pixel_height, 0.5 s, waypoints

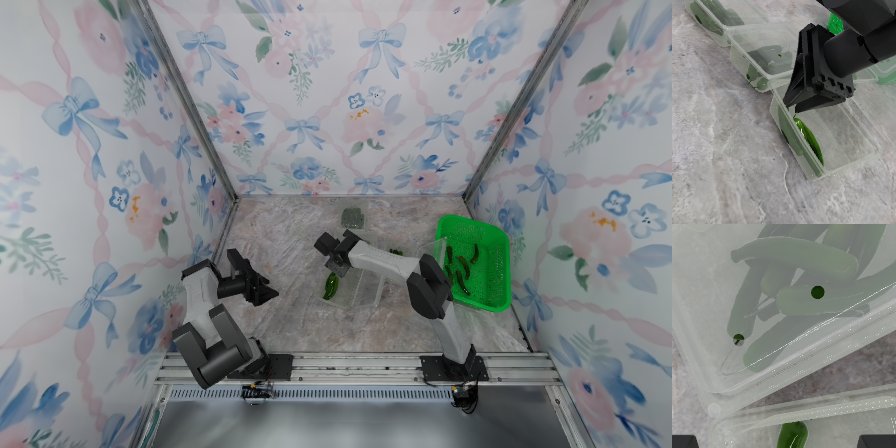R -11 844 440, 1 89 45, 81 25 -53, 27. L -219 758 331, 80 41 44, 59 -39 -71, 74. Camera 886, 0 78 62, 100 1 0

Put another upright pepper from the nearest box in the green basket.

R336272020499498498502 L271289128500500500500
